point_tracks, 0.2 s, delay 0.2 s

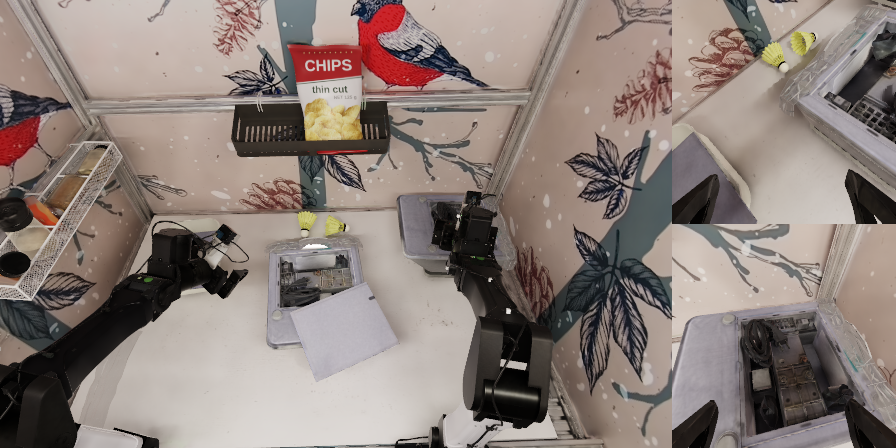R 320 9 916, 24 -33 91, 97 15 -20, 89. L -257 92 871, 39 -11 91, 76 60 -25, 89. Camera 900, -1 -67 -74
0: (466.1, 245.9, 0.807)
1: (440.0, 224.4, 0.928)
2: (484.7, 230.9, 0.905)
10: (192.1, 273.8, 0.761)
11: (245.5, 276.3, 0.857)
12: (214.4, 248.0, 0.885)

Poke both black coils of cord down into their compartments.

0: (471.8, 220.9, 0.833)
1: (441.3, 211.1, 0.958)
2: (484.4, 213.8, 0.941)
10: (213.2, 258.7, 0.767)
11: (262.8, 280.4, 0.844)
12: (243.6, 245.5, 0.893)
